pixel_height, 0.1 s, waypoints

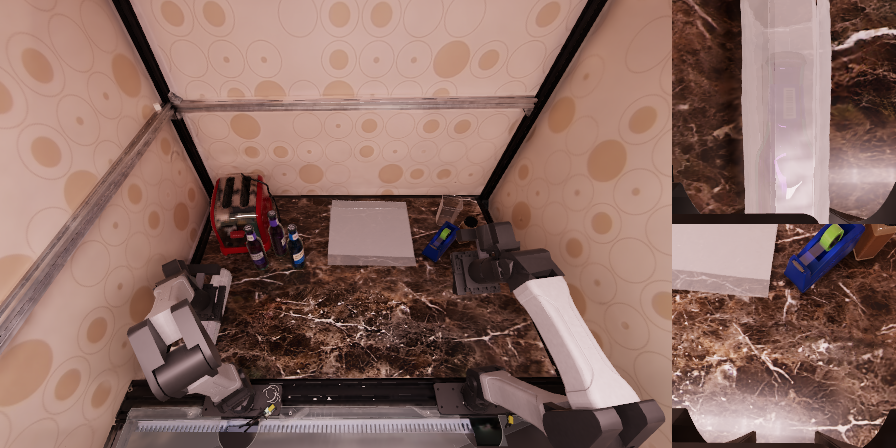R 336 678 340, -3 89 45, 100 0 8, 50. L -380 849 325, 0 97 26, 100 -1 0, 54. Camera 876, 0 77 64, 100 0 0

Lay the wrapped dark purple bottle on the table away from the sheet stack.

R455289188495506499499 L211323024498499499493
